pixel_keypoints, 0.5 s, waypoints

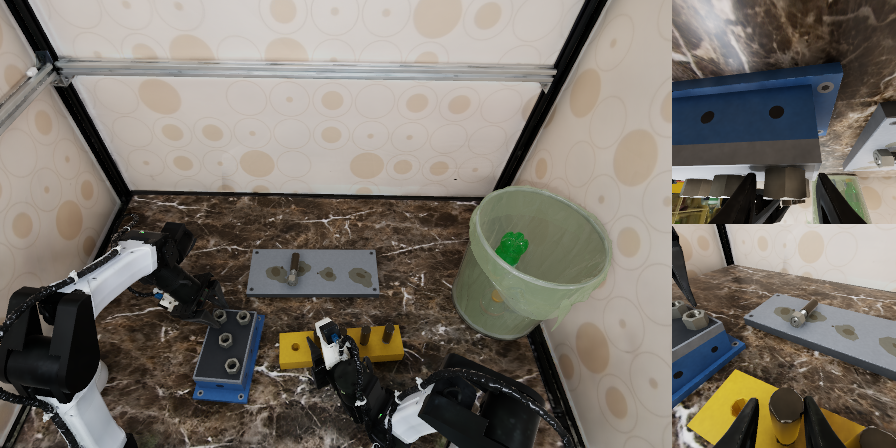R -39 245 831, -49 -48 73, 87 -36 35, 34. L -262 202 864, 50 65 58, 23 -74 63, 43. Camera 881, 3 -65 -76

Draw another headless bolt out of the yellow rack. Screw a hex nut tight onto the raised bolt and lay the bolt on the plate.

R511734500476675505490663496 L344590500387623491379647509
